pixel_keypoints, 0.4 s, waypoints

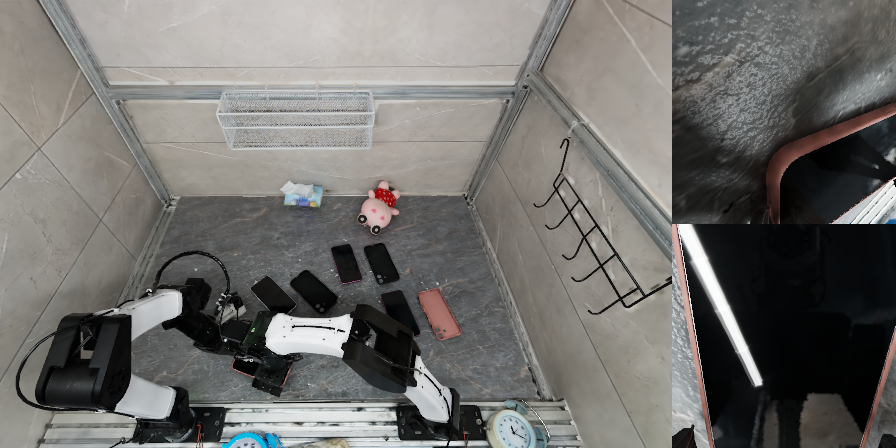R -139 372 812, 1 65 76, 31 -73 61, 84. L -269 337 845, 53 68 51, 79 -16 -60, 13. Camera 888, 0 -64 -77

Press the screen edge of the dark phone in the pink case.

R438694497437751494455686500 L366655500402690503397688497
